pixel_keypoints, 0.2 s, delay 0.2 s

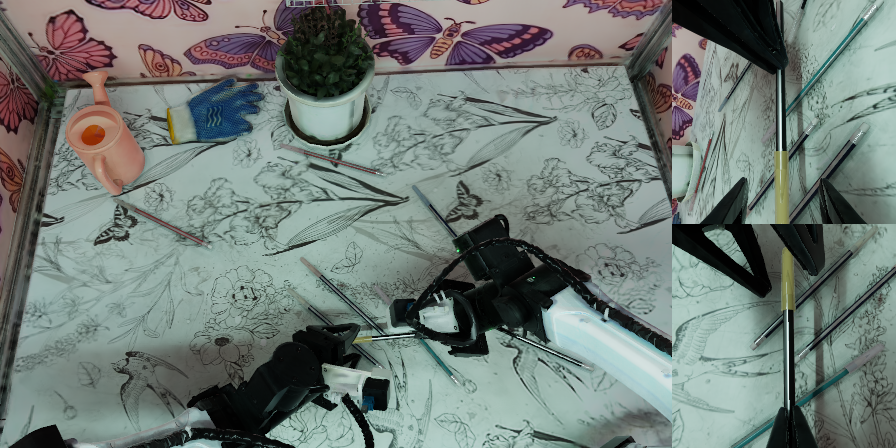R 125 159 826, -56 40 73, -9 -90 42, 6. L 24 175 826, 64 -29 71, 5 94 34, 47. Camera 893, -1 -42 -91

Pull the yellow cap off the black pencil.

R646626500586672501584651498 L460736499517705498515648500
